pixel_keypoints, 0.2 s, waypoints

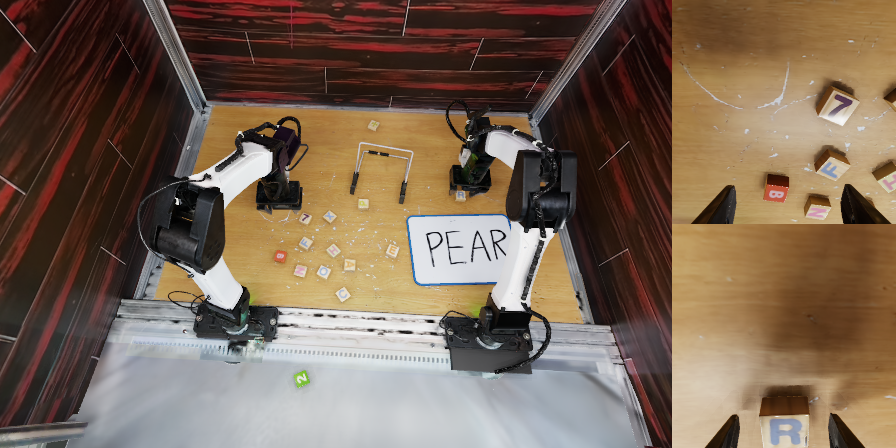R 372 -93 1027, 1 45 89, 100 8 -5, 56. L -139 -37 913, 1 46 89, 100 0 -1, 62. Camera 889, 0 -46 -89

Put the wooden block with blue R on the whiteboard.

R639419503612454503638457502 L440441500465479500431479500
